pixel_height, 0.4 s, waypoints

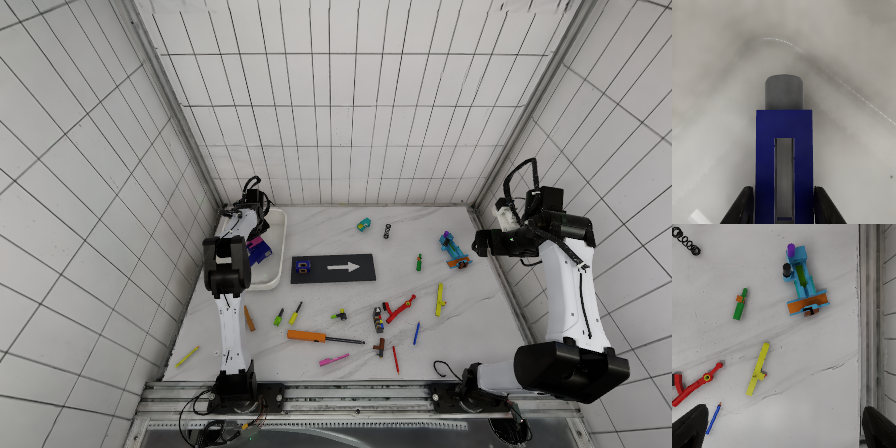R 427 604 432, -1 88 47, 100 1 0, 93. L -327 838 665, -31 88 36, 75 0 66, 32. Camera 893, 0 76 65, 100 0 0

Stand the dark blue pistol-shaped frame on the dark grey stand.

R493247289500500500500 L252232063503501501468
